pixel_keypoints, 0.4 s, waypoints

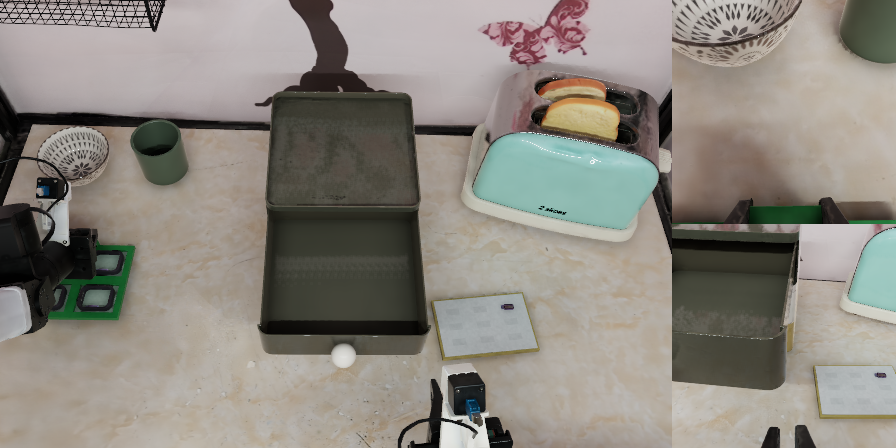R 115 184 687, -11 -63 77, 99 -9 7, 10. L -393 18 955, 1 -34 94, 100 2 0, 32. Camera 867, 2 -54 -84

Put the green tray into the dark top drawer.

R633883500592750501615747500 L201524377252472391227471390
